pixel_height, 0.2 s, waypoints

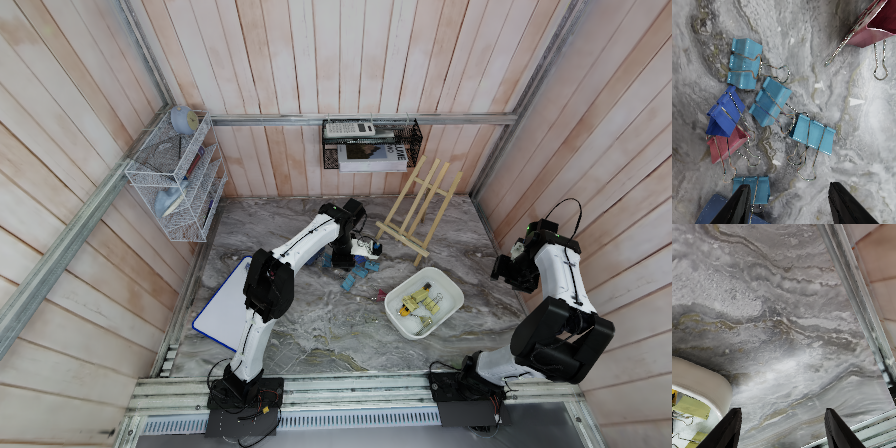R 505 745 383, 7 99 14, 88 0 -48, 60. L 42 777 472, 20 98 3, -11 5 -99, 52. Camera 884, 0 78 63, 100 0 0

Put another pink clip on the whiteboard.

R504282139500500500501 L369277105486541488499
